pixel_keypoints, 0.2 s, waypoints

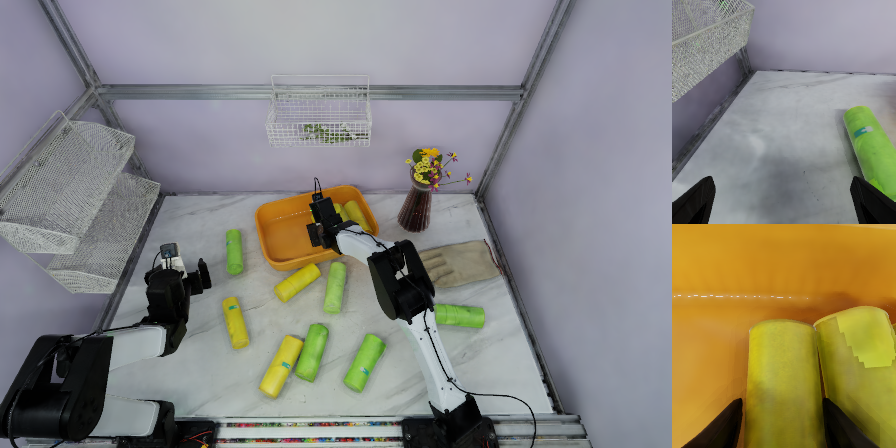R -38 17 1091, -16 -7 98, 95 -28 14, 57. L -400 109 898, -28 -48 83, 96 -14 24, 94. Camera 883, 0 -63 -77

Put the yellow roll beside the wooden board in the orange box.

R493508487474509488500498489 L356603460392558464345557478
